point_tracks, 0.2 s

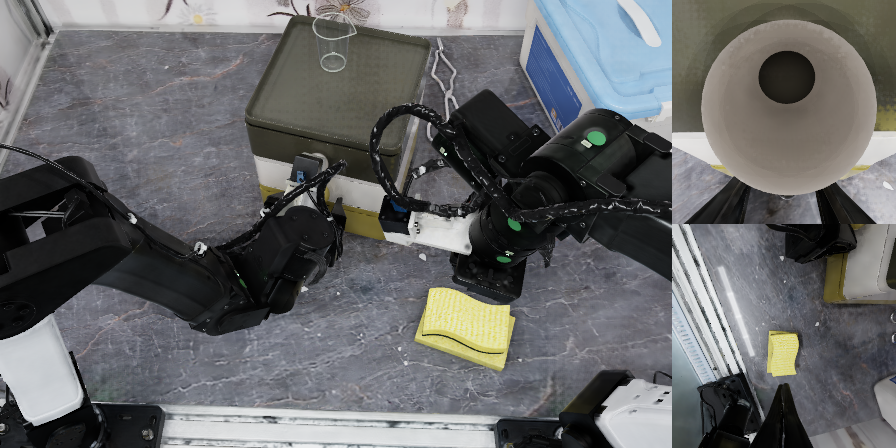R 142 51 655, -16 40 90, 28 -86 43, 0. L -27 -31 820, 25 -59 77, 96 25 -12, 60. Camera 773, -1 -52 -85
0: (511.2, 228.2, 0.546)
1: (462.9, 278.7, 0.650)
2: (466.3, 262.6, 0.659)
10: (289.9, 255.9, 0.727)
11: (344.2, 208.4, 0.815)
12: (288.9, 194.2, 0.824)

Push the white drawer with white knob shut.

0: (515.1, 234.4, 0.546)
1: (466.6, 284.3, 0.650)
2: (470.0, 268.0, 0.659)
10: (290.3, 253.2, 0.728)
11: (347.5, 204.3, 0.811)
12: (292.0, 190.2, 0.823)
